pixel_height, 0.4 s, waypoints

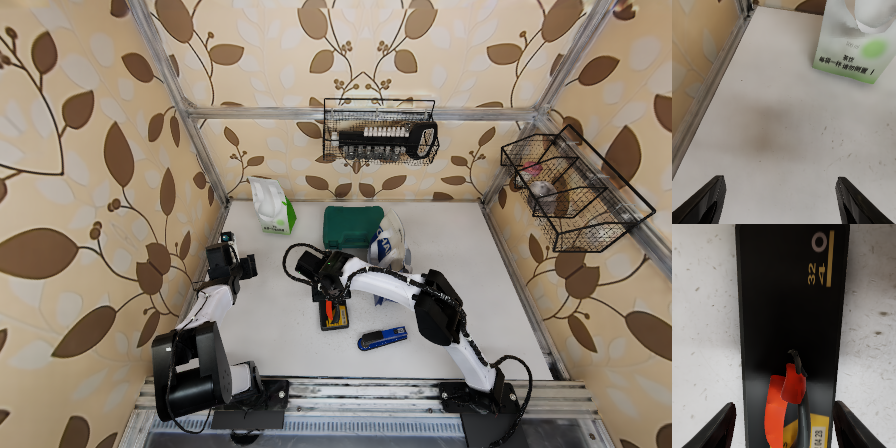R -22 817 390, -4 97 26, 99 1 12, 68. L -318 767 473, -14 66 74, 98 0 19, 80. Camera 888, 0 77 64, 100 1 0

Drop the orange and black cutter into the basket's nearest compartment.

R332297045498500496501 L239263122500500500501
